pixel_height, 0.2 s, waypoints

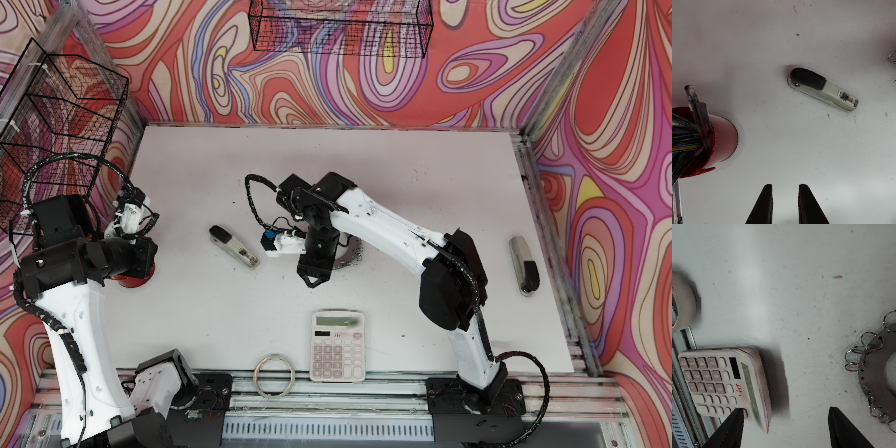R -37 804 346, -16 97 -20, 16 22 96, 53. L -344 694 346, 11 82 56, 98 0 -19, 15. Camera 932, 1 87 50, 100 -1 0

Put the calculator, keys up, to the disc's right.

R327284114490490494499 L148248238500500500501
